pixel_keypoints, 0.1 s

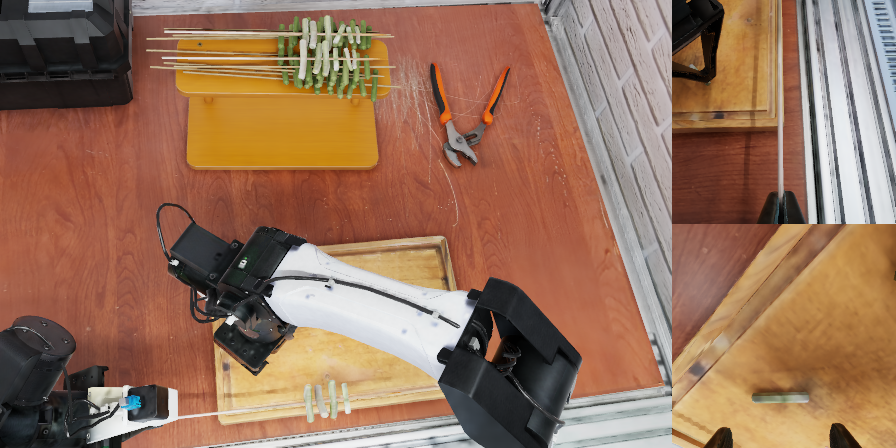R -93 146 817, -10 42 90, 60 -70 39, 51. L -210 223 721, 62 23 75, 12 91 -39, 1. Camera 872, 10 -40 -91

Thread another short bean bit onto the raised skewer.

R428630501410704501447636502 L215792500316804501316781499
